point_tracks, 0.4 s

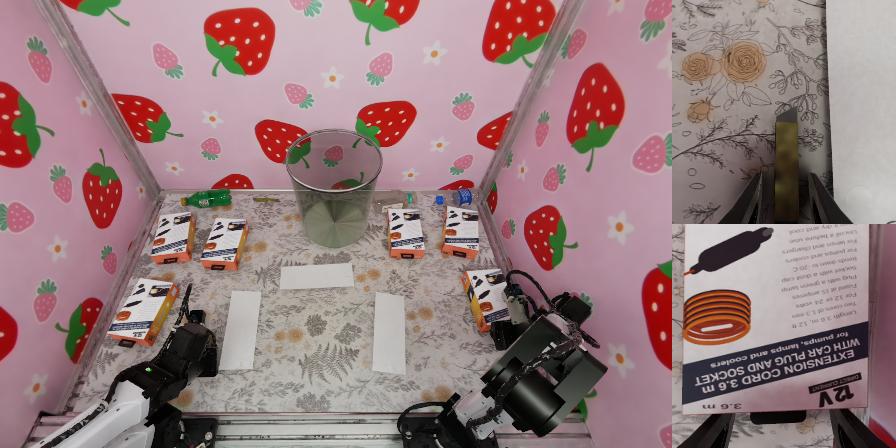R 438 276 871, 2 24 97, 100 -10 0, 73. L -324 324 861, -2 11 99, 100 -2 3, 36. Camera 885, 0 -63 -77
0: (533.2, 335.8, 0.754)
1: (489.7, 333.8, 0.870)
2: (525.8, 330.3, 0.871)
10: (188.2, 367.3, 0.742)
11: (218.7, 352.1, 0.862)
12: (196.2, 352.7, 0.860)

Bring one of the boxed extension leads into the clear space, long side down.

0: (531.2, 335.4, 0.761)
1: (488.3, 333.6, 0.877)
2: (523.6, 330.3, 0.878)
10: (178.2, 361.7, 0.714)
11: (220.6, 351.2, 0.831)
12: (183.5, 348.1, 0.834)
